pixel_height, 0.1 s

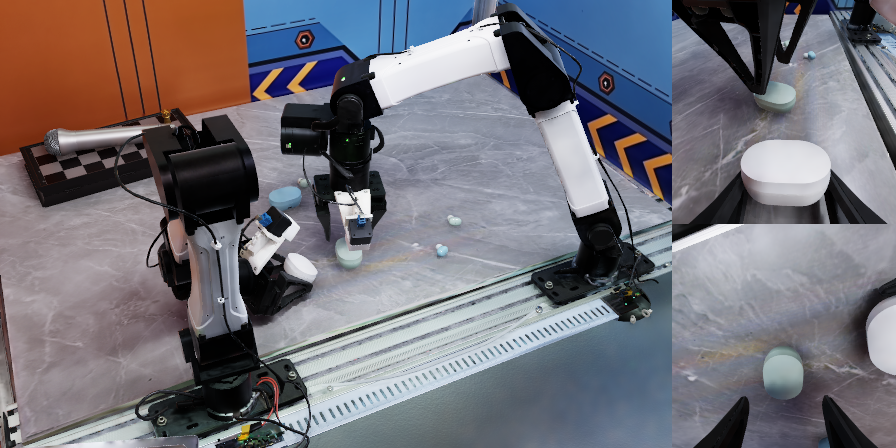R 22 724 917, -1 100 1, -99 -1 -15, 59. L -62 760 846, 76 41 50, 54 3 -84, 57. Camera 790, 0 61 79, 100 0 0

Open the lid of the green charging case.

R348240044500498498501 L295282021499500499489
